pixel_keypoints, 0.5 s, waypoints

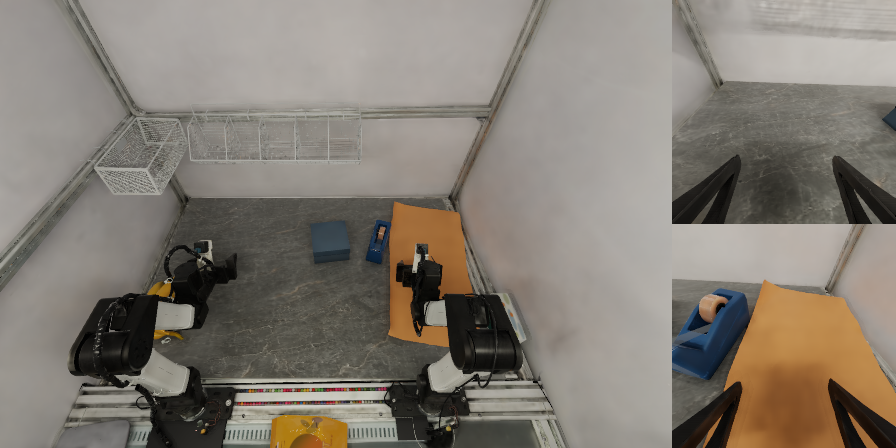R 268 134 943, 13 -40 91, 99 2 -13, 92. L -379 108 919, 2 -54 84, 100 -2 -3, 92. Camera 873, 0 -64 -77

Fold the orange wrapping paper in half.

R595605447571584456593575469
